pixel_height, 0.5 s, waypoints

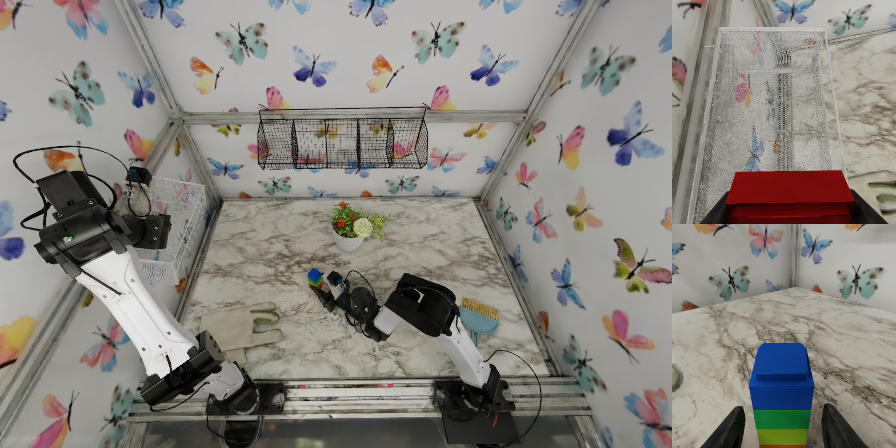R -55 835 433, -77 9 63, 64 0 77, 53. L -399 468 378, -21 69 69, 96 27 2, 63. Camera 897, 0 78 63, 100 0 0

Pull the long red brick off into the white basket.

R320282062500500500501 L148223423498499500459
